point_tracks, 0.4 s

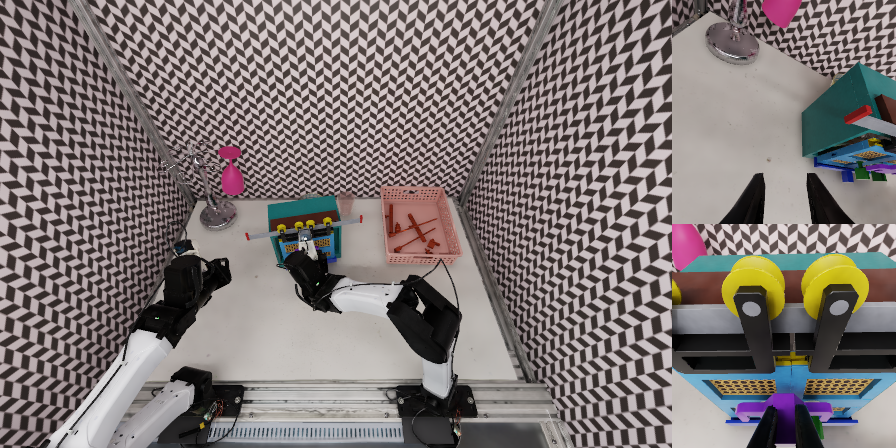R -89 79 869, -18 -46 87, 98 -15 12, 14. L -319 111 784, 1 -35 94, 88 -45 -17, 29. Camera 878, -1 -64 -77
0: (310.6, 274.0, 0.765)
1: (301.3, 250.8, 0.867)
2: (312.2, 249.0, 0.871)
10: (200.4, 288.6, 0.671)
11: (227.4, 260.5, 0.779)
12: (213.2, 267.9, 0.788)

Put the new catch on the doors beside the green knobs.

0: (311.1, 270.4, 0.784)
1: (304.1, 249.1, 0.889)
2: (310.4, 248.0, 0.892)
10: (200.4, 288.6, 0.671)
11: (227.5, 260.5, 0.779)
12: (213.2, 267.9, 0.788)
